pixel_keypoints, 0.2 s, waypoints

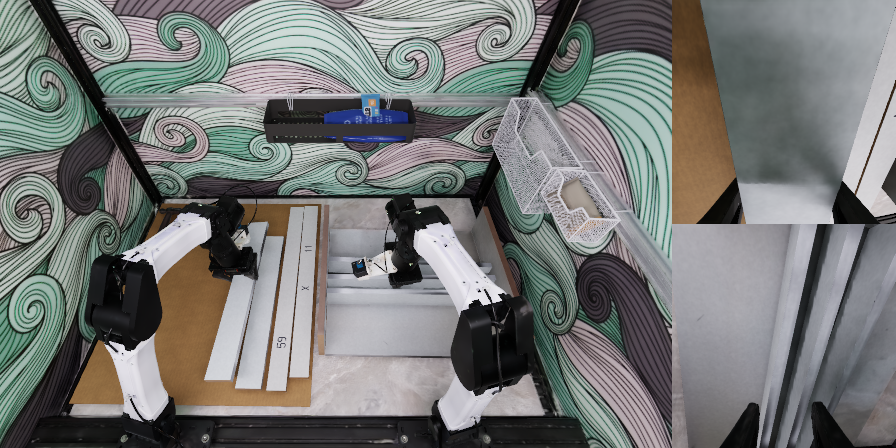R 142 130 845, -9 54 84, -16 -84 52, 37. L -248 141 928, 18 65 74, 98 -8 -17, 61. Camera 895, -1 -65 -76

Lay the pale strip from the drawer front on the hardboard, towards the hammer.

R574553572569608550566574560 L391556552413591557391591545
